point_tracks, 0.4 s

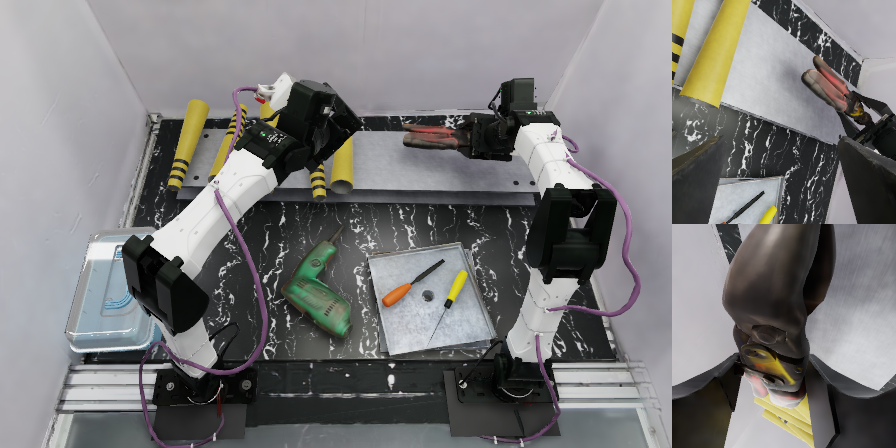R 307 -200 1030, -7 -7 99, -7 100 7, 45. L 3 -173 851, 20 -41 89, 69 -58 -43, 85. Camera 940, -1 -51 -86
0: (487.4, 132.0, 0.910)
1: (467.4, 125.1, 1.027)
2: (465.0, 152.7, 1.032)
10: (323.6, 151.7, 0.744)
11: (356.9, 116.9, 0.828)
12: (319.6, 152.8, 0.873)

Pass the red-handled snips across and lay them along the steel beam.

0: (503.2, 123.6, 0.936)
1: (475.1, 138.5, 1.053)
2: (475.4, 146.4, 1.050)
10: (298.5, 156.2, 0.745)
11: (336.8, 125.8, 0.834)
12: (288.7, 149.7, 0.869)
